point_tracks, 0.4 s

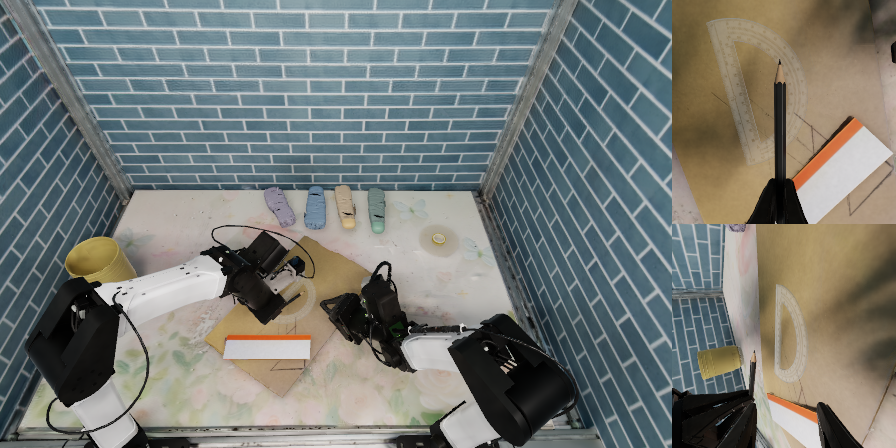R -15 200 870, -70 -6 72, 43 76 48, 42. L -141 196 863, 22 50 84, 67 55 -50, 6. Camera 862, 1 -66 -75
0: (369.1, 323.9, 0.784)
1: (323.6, 301.8, 0.855)
2: (335.4, 319.4, 0.885)
10: (253.3, 291.6, 0.763)
11: (277.9, 313.7, 0.857)
12: (271.0, 306.0, 0.870)

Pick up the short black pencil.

0: (349.1, 317.2, 0.799)
1: (304.4, 292.7, 0.858)
2: (310.9, 308.7, 0.886)
10: (261.7, 293.3, 0.752)
11: (285.2, 311.7, 0.851)
12: (279.5, 306.1, 0.860)
